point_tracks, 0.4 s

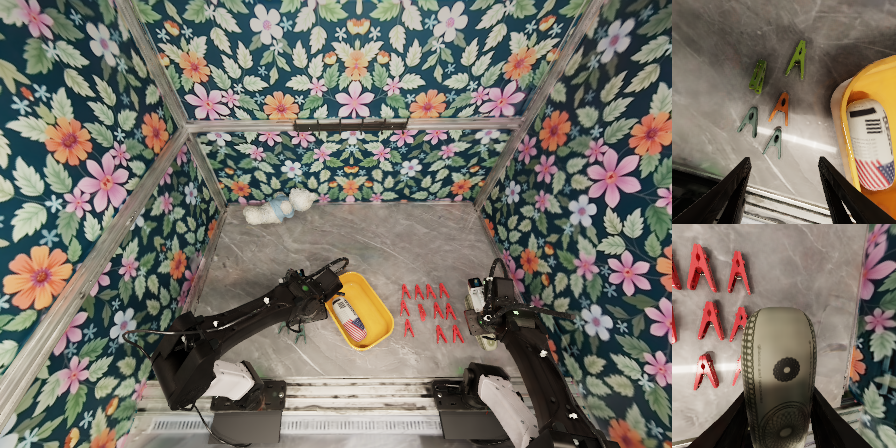R 429 287 802, 24 33 91, 96 -22 -18, 54. L -92 270 813, -12 42 90, 97 -15 20, 67. Camera 904, -1 -63 -77
0: (492.0, 320.3, 0.692)
1: (467.5, 322.6, 0.808)
2: (493.8, 318.7, 0.795)
10: (306.3, 307.8, 0.706)
11: (319.5, 310.4, 0.822)
12: (290.9, 316.7, 0.805)

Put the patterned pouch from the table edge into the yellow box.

0: (480.1, 316.4, 0.685)
1: (458.0, 318.1, 0.800)
2: (480.1, 314.4, 0.791)
10: (288.4, 303.6, 0.712)
11: (309.2, 311.9, 0.818)
12: (280.6, 312.4, 0.818)
